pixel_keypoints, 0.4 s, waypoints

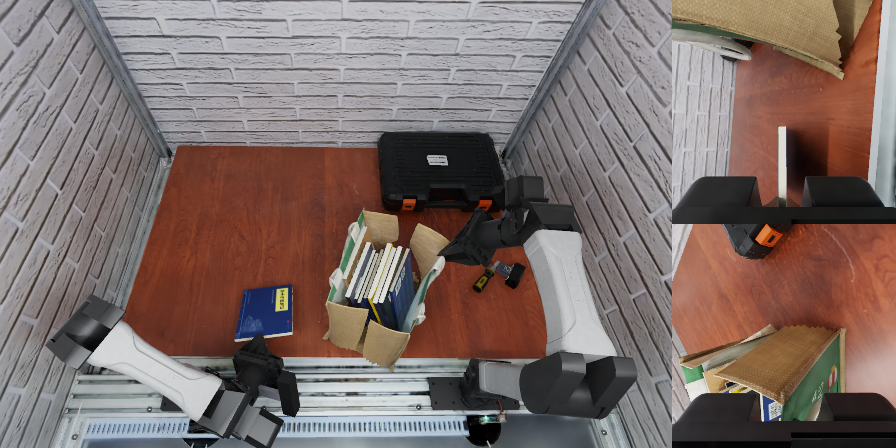R 234 69 785, -47 16 87, 67 70 23, 11. L -173 256 807, 33 -44 84, 6 89 44, 6. Camera 928, 1 -54 -84

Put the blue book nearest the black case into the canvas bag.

R654539500605543502610552498 L391737499422678499421668503
